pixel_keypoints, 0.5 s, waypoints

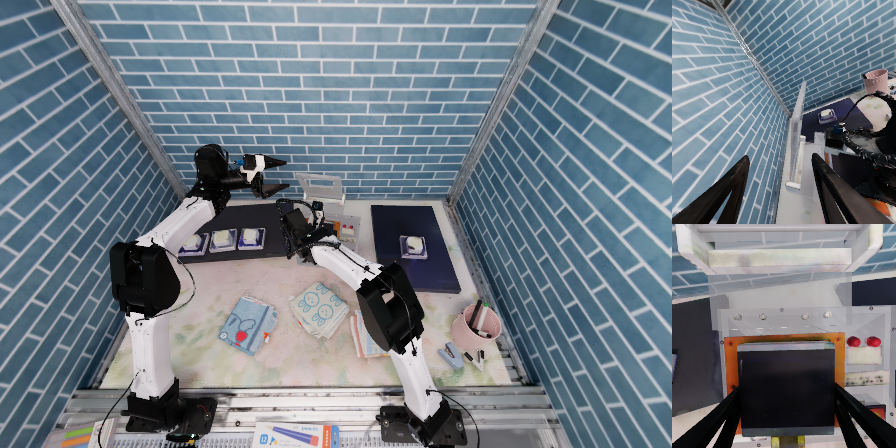R -56 36 850, 12 -12 98, 99 12 -11, 87. L -149 -141 730, 98 -13 13, 16 97 -18, 66. Camera 800, 1 -64 -77

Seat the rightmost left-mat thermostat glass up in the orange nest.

R475527501467513501500519500 L405433500450450499446404501
